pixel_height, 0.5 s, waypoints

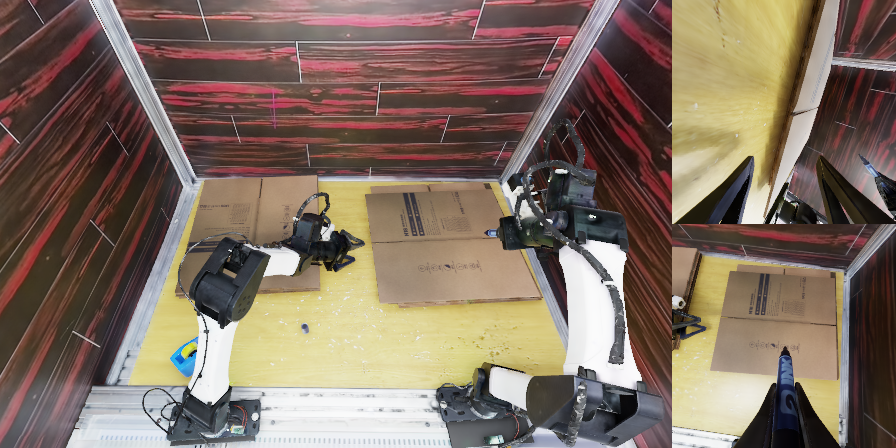R 366 587 427, -6 82 57, 99 -2 12, 18. L 53 817 526, 84 47 29, 40 -88 26, 64. Camera 874, 0 79 61, 100 1 0

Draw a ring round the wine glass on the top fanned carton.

R508230296499497501482 L354243087509501494501
